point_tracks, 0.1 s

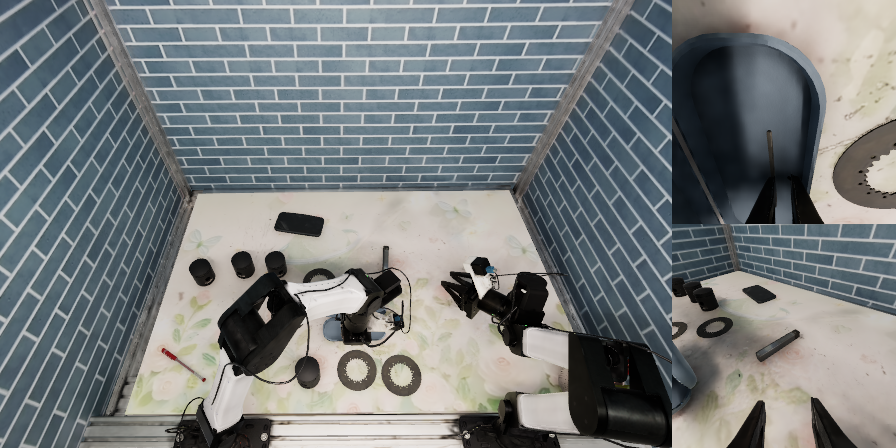R 286 141 877, -67 -36 65, 72 -53 45, 34. L 41 280 896, -6 59 80, 5 80 -59, 13. Camera 889, 0 -64 -77
0: (497.2, 305.2, 0.799)
1: (444.3, 287.3, 0.865)
2: (456.9, 274.2, 0.889)
10: (357.5, 315.8, 0.800)
11: (352.7, 340.3, 0.886)
12: (351.7, 327.7, 0.906)

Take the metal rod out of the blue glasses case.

0: (497.1, 305.3, 0.799)
1: (444.4, 287.2, 0.865)
2: (456.8, 274.2, 0.889)
10: (354.3, 308.0, 0.799)
11: (351.9, 329.9, 0.892)
12: (350.8, 317.1, 0.909)
